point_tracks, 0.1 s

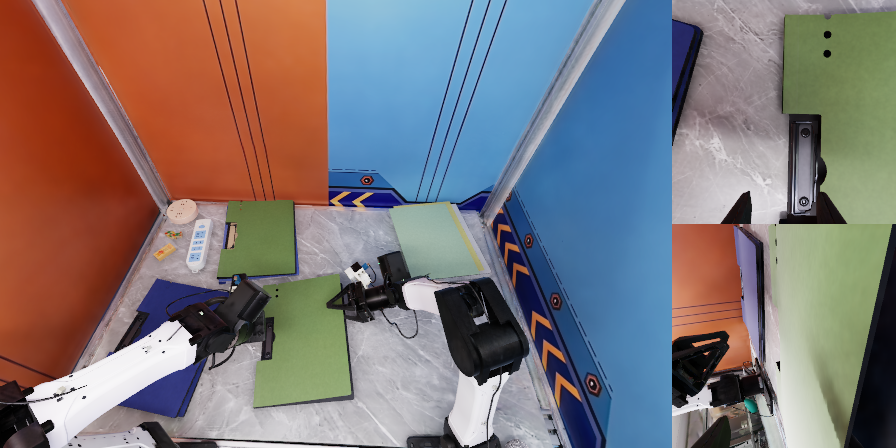R 0 220 813, -94 30 19, 34 60 72, 55. L -205 242 754, 0 23 97, 99 -11 3, 37. Camera 835, 1 -65 -76
0: (380.4, 297.4, 0.790)
1: (330.8, 302.9, 0.786)
2: (340.6, 314.7, 0.840)
10: (235.4, 329.5, 0.637)
11: (262.7, 323.2, 0.755)
12: (239.0, 325.9, 0.753)

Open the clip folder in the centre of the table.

0: (379.5, 295.5, 0.775)
1: (328.7, 300.0, 0.772)
2: (339.0, 312.5, 0.827)
10: (212.3, 331.6, 0.602)
11: (254.7, 317.8, 0.717)
12: (224.1, 323.7, 0.724)
